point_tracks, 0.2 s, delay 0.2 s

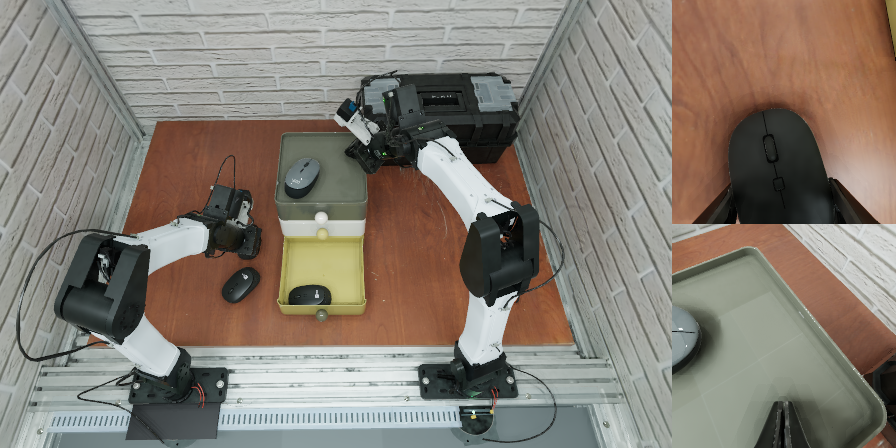R 34 -164 894, -62 -2 79, 53 -75 40, 0. L -228 43 1006, 13 13 98, 98 14 -14, 61. Camera 908, -2 -51 -86
0: (389.6, 144.3, 0.800)
1: (348.8, 154.5, 0.890)
2: (353.4, 148.5, 0.898)
10: (227.6, 236.4, 0.887)
11: (261.6, 243.2, 1.000)
12: (231.2, 238.6, 1.011)

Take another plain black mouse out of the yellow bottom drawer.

0: (386.9, 148.4, 0.807)
1: (346.3, 160.4, 0.896)
2: (350.7, 154.6, 0.905)
10: (229.3, 234.7, 0.890)
11: (263.6, 240.2, 1.001)
12: (235.2, 235.4, 1.014)
